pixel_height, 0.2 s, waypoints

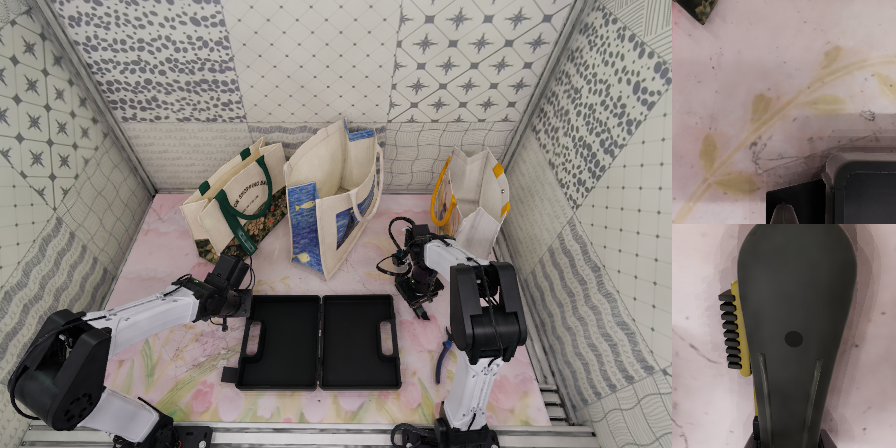R 204 871 440, 0 100 -1, 91 0 42, 26. L -260 840 420, -1 91 42, 100 1 0, 0. Camera 885, -1 77 63, 100 1 0

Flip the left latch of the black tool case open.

R415302015501501499474 L236304066497501499501
